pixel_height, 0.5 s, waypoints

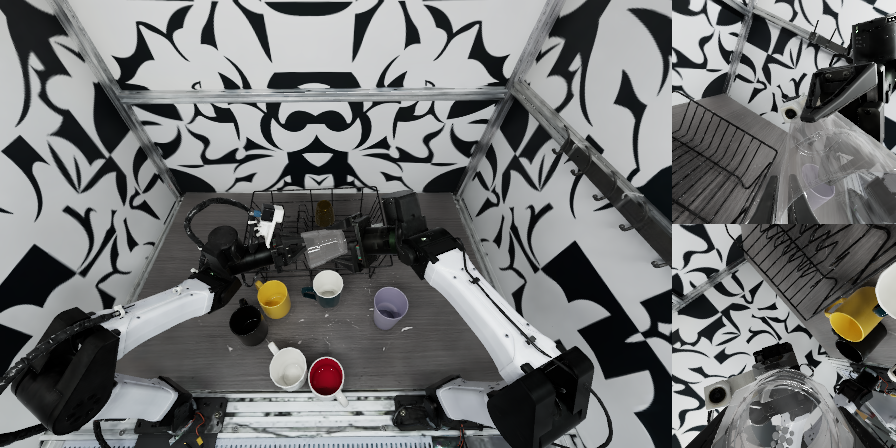R -3 519 358, -85 46 26, 21 74 -64, 73. L -63 535 374, 95 -1 33, 29 -43 -85, 6. Camera 802, 0 78 62, 100 -1 0

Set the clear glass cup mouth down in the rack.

R333244285500499501476 L308242267499500500528
